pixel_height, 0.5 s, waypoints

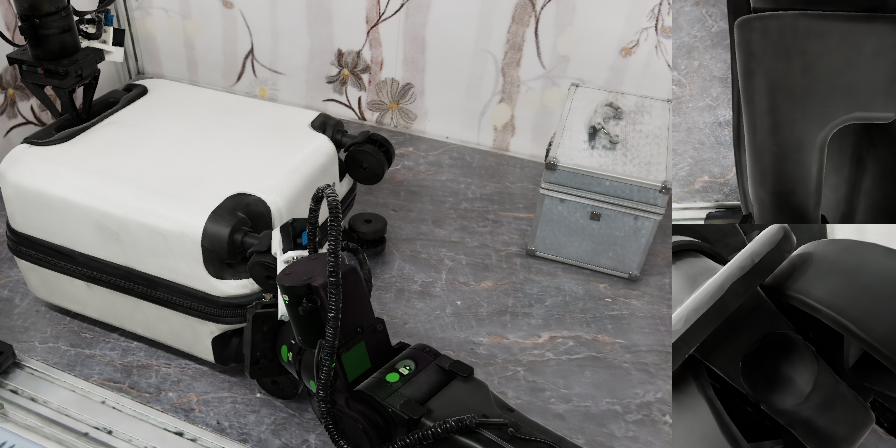R -74 513 497, -47 40 78, 88 28 39, 26. L -347 431 777, 1 100 -3, 91 -2 -41, 28. Camera 642, 0 62 79, 100 0 0

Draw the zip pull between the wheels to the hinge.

R267313130501497502501 L073119205500506502489
